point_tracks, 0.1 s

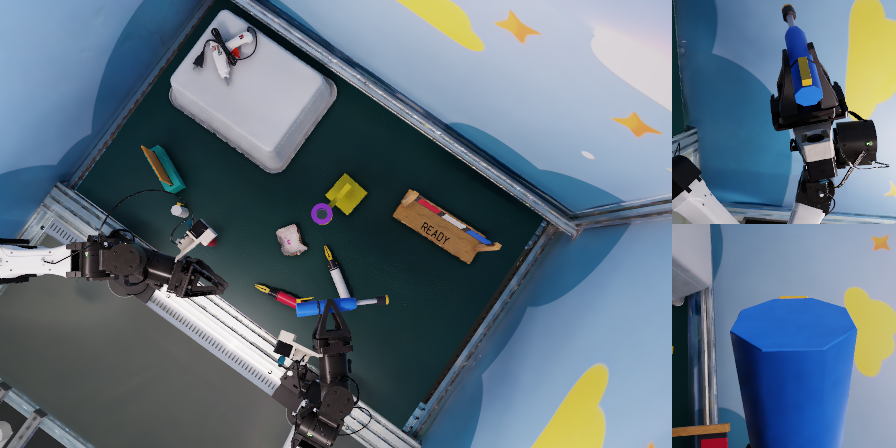R -13 166 1063, -7 -99 15, 20 -17 -97, 26. L -232 125 1053, 94 33 11, 11 3 -99, 54. Camera 1471, 0 -7 -100
0: (333.7, 367.9, 1.045)
1: (327.2, 306.7, 1.085)
2: (331.5, 306.4, 1.041)
10: (160.7, 267.7, 1.039)
11: (217.4, 289.9, 1.016)
12: (221.5, 284.3, 1.089)

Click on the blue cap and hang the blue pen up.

0: (354.1, 358.7, 1.084)
1: (351.8, 299.4, 1.108)
2: (356.8, 299.6, 1.090)
10: (154.7, 258.6, 1.089)
11: (216.2, 268.8, 1.111)
12: (208.3, 260.9, 1.177)
